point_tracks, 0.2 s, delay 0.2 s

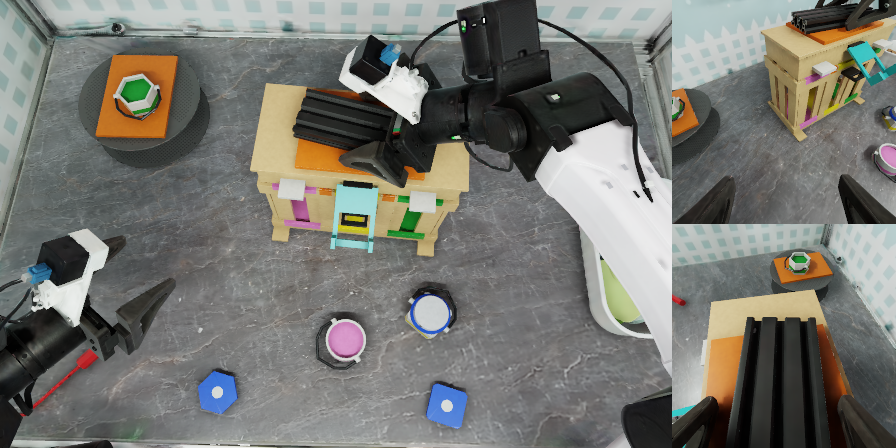R 30 -116 561, -79 -3 62, 27 -91 31, 88. L -225 51 537, 57 -54 62, 78 59 -20, 73. Camera 729, -1 -33 -94
0: (456.0, 115.0, 0.487)
1: (348.8, 166.2, 0.544)
2: (372.3, 89.0, 0.577)
10: (37.6, 341.6, 0.463)
11: (168.0, 294.1, 0.527)
12: (111.0, 243.8, 0.546)

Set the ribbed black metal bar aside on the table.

0: (456.0, 114.7, 0.487)
1: (353.7, 150.2, 0.551)
2: (368.5, 102.4, 0.572)
10: (37.7, 341.7, 0.463)
11: (168.1, 294.3, 0.527)
12: (110.9, 243.7, 0.546)
